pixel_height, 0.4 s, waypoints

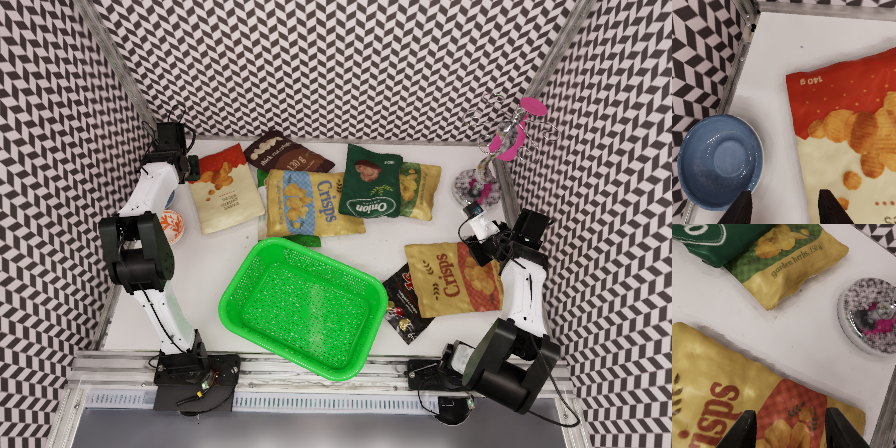R 360 849 451, -19 72 67, 82 -27 51, 38. L -420 855 651, -32 78 53, 95 22 24, 39. Camera 1000, 1 87 49, 100 -1 0

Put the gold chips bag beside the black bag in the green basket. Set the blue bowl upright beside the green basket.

R479261112443459470484 L174181102455480505497
